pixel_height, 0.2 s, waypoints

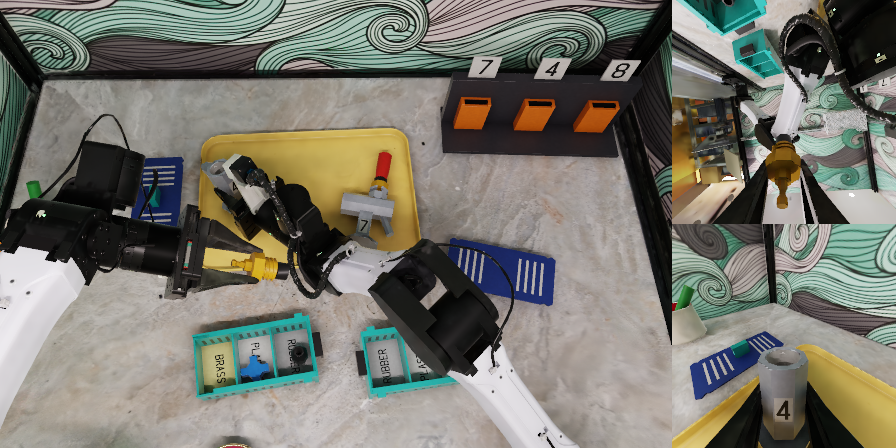R -176 844 474, -75 18 64, 65 0 76, 40. L -99 637 248, 91 41 -2, 10 -16 98, 33. Camera 901, 0 90 43, 100 0 0

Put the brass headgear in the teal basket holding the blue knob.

R227186052501499502460 L250266264500500500467
